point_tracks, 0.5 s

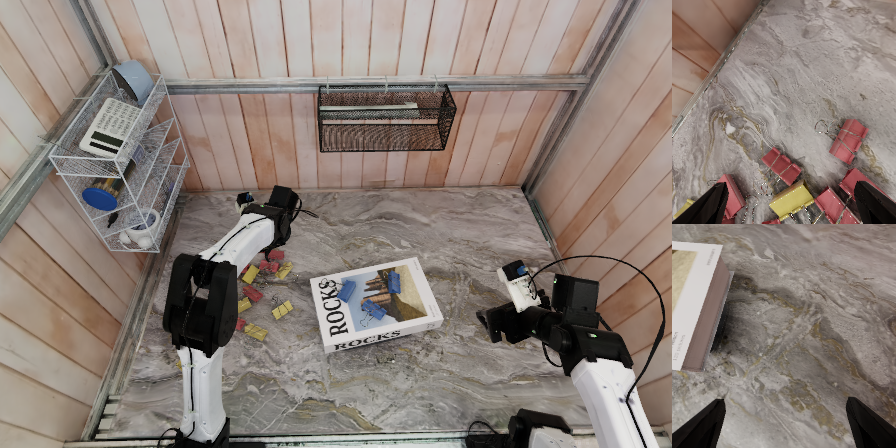R 350 180 805, -25 -4 97, 93 -28 23, 88. L -229 49 975, -54 18 82, 78 -25 57, 88. Camera 886, -1 -64 -77
0: (543.8, 324.7, 0.689)
1: (478.4, 316.5, 0.792)
2: (520.7, 300.0, 0.817)
10: (265.5, 236.1, 0.876)
11: (265.9, 237.3, 1.006)
12: (227.7, 249.1, 0.944)

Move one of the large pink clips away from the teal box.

0: (543.8, 324.7, 0.689)
1: (478.4, 316.4, 0.792)
2: (520.8, 299.9, 0.817)
10: (245.8, 245.1, 0.795)
11: (262.7, 246.5, 0.926)
12: (217.2, 255.2, 0.887)
